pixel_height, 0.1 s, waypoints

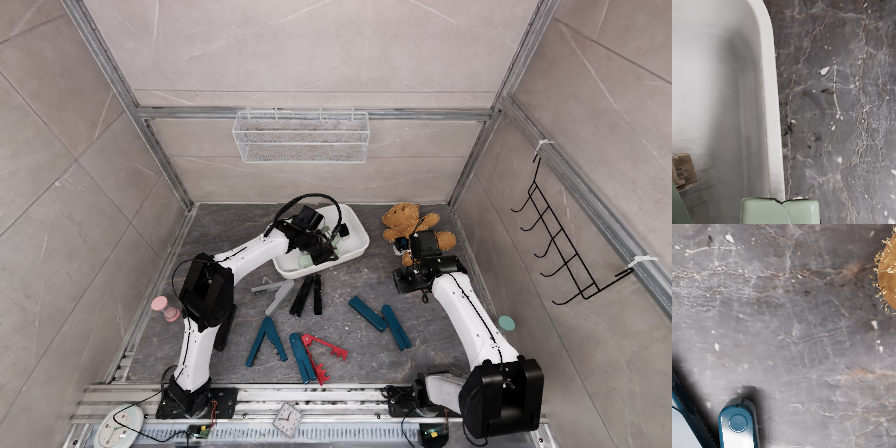R 206 734 402, -11 92 39, 96 0 27, 30. L -4 777 523, 57 79 21, 33 1 -94, 27. Camera 884, 1 76 65, 100 -1 0

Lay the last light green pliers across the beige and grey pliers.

R403281150500499500499 L328240104503489498488
